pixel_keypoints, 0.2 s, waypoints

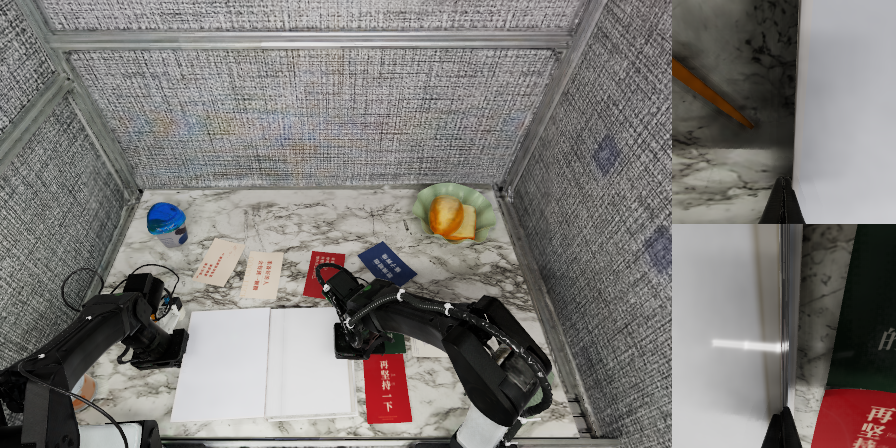R 35 290 868, -15 65 74, 99 7 14, 0. L -342 300 851, 17 63 76, 98 -15 -9, 0. Camera 888, 0 -64 -77

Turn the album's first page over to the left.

R534651477510688475519688477 L315672500349705500341707500
